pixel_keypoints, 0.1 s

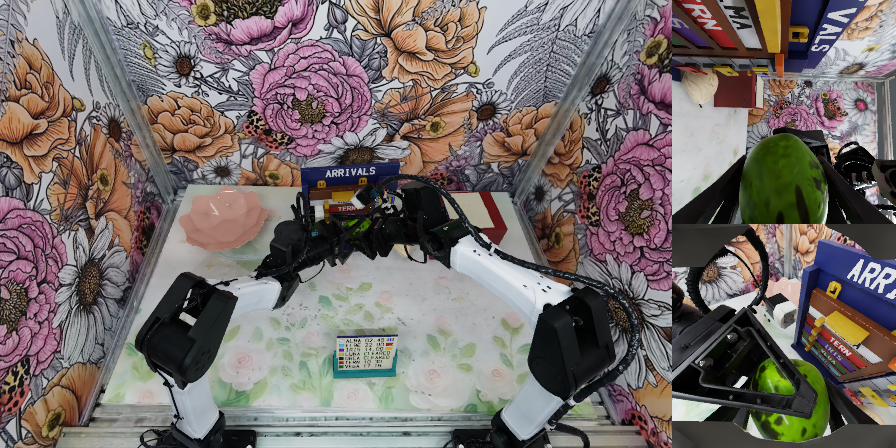R 51 15 844, -75 0 66, 50 -66 57, 72. L 51 14 846, 86 -37 35, 2 -65 -76, 66. Camera 887, 2 -65 -76

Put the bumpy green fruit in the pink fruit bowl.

R568510500513528502530491498 L476540500523492503521525497
